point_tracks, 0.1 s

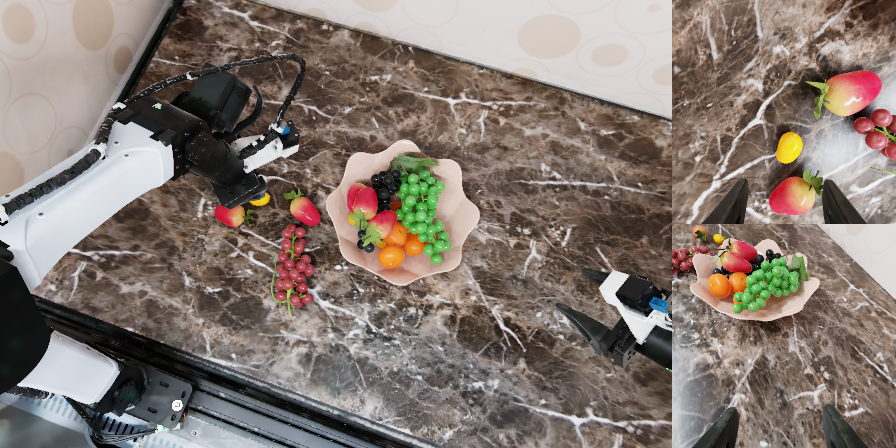R 336 95 595, -58 -44 68, 65 -75 8, 58. L -139 -70 708, 22 15 96, 46 86 -23, 48. Camera 748, 0 -28 -96
0: (676.9, 347.9, 0.513)
1: (562.0, 314.4, 0.592)
2: (596.2, 271.5, 0.598)
10: (215.7, 160.5, 0.592)
11: (260.0, 199.1, 0.700)
12: (242.8, 164.4, 0.716)

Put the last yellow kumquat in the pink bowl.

0: (676.9, 347.8, 0.513)
1: (562.0, 314.3, 0.592)
2: (596.1, 271.6, 0.598)
10: (213.2, 163.4, 0.595)
11: (256.3, 203.0, 0.702)
12: (239.5, 168.8, 0.719)
